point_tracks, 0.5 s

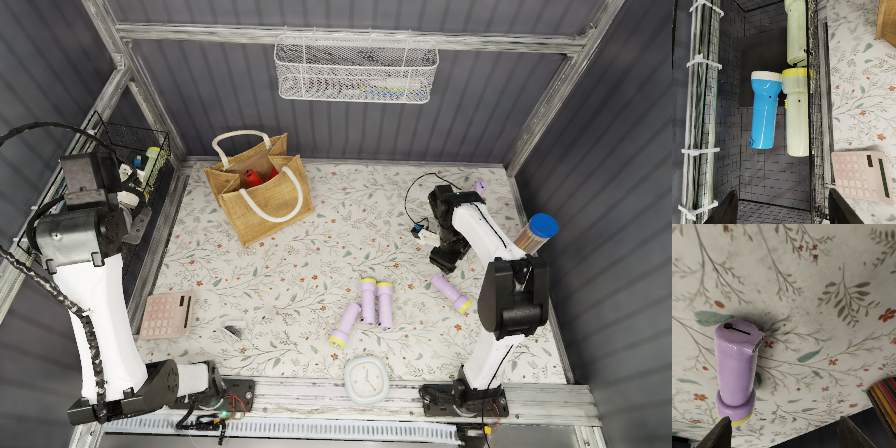R 315 102 962, 27 58 77, 63 -71 31, 61. L -412 -20 670, -48 -10 87, 81 34 48, 53. Camera 968, 0 -53 -85
0: (451.8, 237.2, 0.869)
1: (444.7, 273.1, 0.949)
2: (460.7, 250.7, 0.974)
10: (111.8, 218.9, 0.565)
11: (137.1, 219.9, 0.688)
12: (94.4, 206.1, 0.653)

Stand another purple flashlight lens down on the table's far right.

0: (454.4, 245.6, 0.860)
1: (437.9, 280.7, 0.939)
2: (457.8, 261.8, 0.967)
10: (111.8, 218.8, 0.565)
11: (137.3, 219.9, 0.688)
12: (94.2, 206.0, 0.652)
